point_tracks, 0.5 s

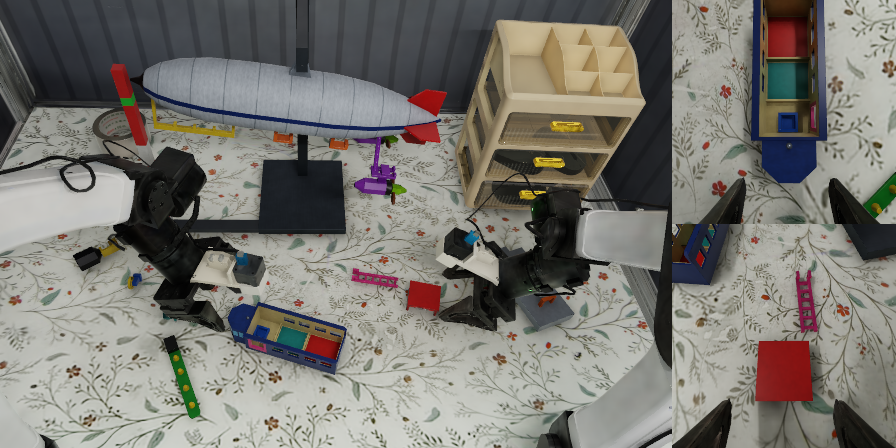R 173 106 766, -73 31 60, 20 -75 63, 70. L -156 115 717, 44 66 60, -28 74 -61, 58. Camera 696, 5 -63 -78
0: (526.1, 273.8, 0.694)
1: (448.4, 319.8, 0.738)
2: (451.6, 270.0, 0.795)
10: (171.4, 252.1, 0.645)
11: (213.7, 329.4, 0.693)
12: (236.7, 283.0, 0.741)

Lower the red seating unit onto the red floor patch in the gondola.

0: (516.6, 276.1, 0.703)
1: (440.4, 321.1, 0.747)
2: (444.0, 272.3, 0.803)
10: (171.3, 252.2, 0.645)
11: (213.7, 329.4, 0.693)
12: (236.7, 282.9, 0.741)
